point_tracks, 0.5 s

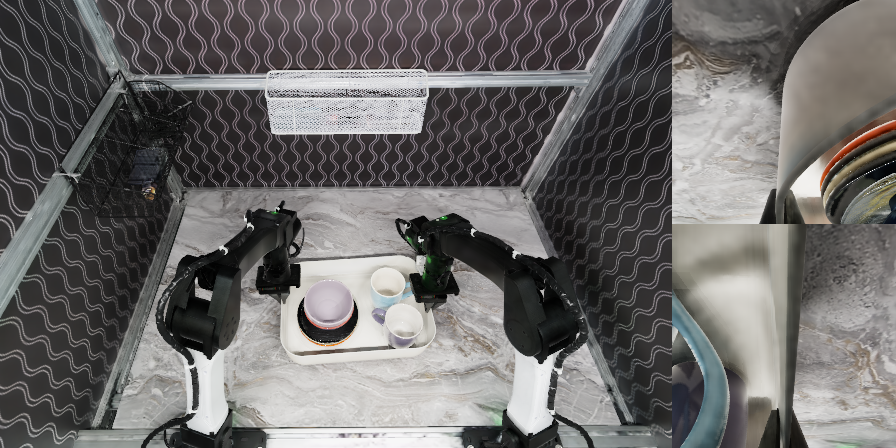R 226 202 898, 1 78 62, 100 -6 6, 4. L -132 186 914, 2 77 63, 100 -5 3, 3. Camera 894, 0 -62 -78
0: (436.3, 272.5, 0.823)
1: (423.5, 307.2, 0.897)
2: (433.2, 306.5, 0.898)
10: (276.8, 265.0, 0.838)
11: (287.4, 298.6, 0.914)
12: (278.1, 299.1, 0.913)

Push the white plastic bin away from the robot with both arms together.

0: (438.9, 257.6, 0.843)
1: (426.9, 290.8, 0.922)
2: (434.7, 290.2, 0.923)
10: (283.0, 251.0, 0.855)
11: (292.3, 283.8, 0.934)
12: (284.4, 284.5, 0.933)
